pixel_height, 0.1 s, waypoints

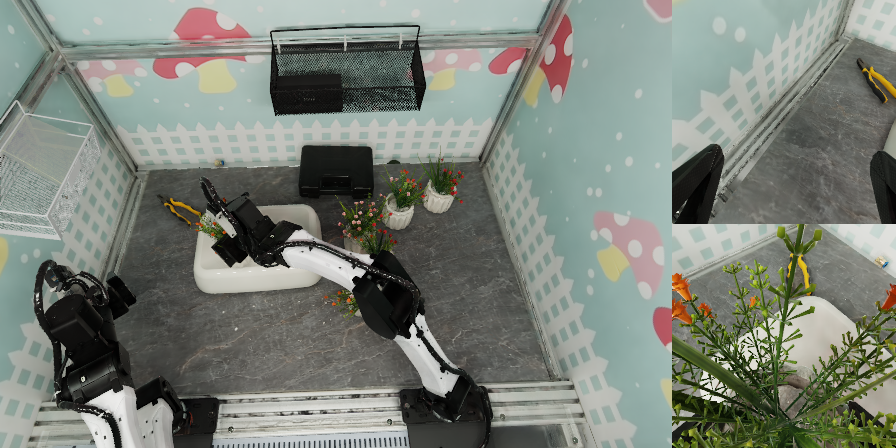R -255 804 502, -63 64 44, 57 0 82, 85. L -495 725 324, -55 37 75, 81 0 59, 91. Camera 957, 1 83 56, 100 -1 0

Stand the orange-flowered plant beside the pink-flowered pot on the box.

R230237154501499501478 L090290233500500501501
